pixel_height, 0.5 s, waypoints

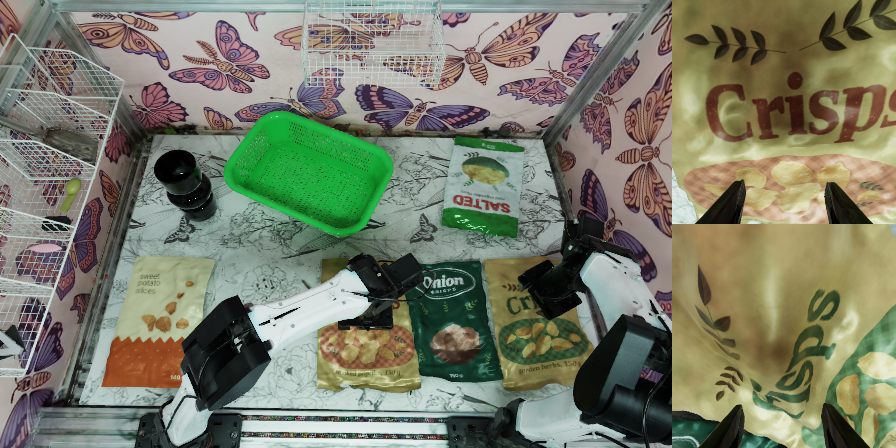R 424 844 242, -1 100 0, 45 0 -89, 54. L 54 842 197, 1 100 0, 100 -1 -1, 53. Camera 897, 0 89 45, 100 0 0

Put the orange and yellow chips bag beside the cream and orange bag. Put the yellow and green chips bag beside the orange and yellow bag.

R529304033499502501501 L362326034499500501501
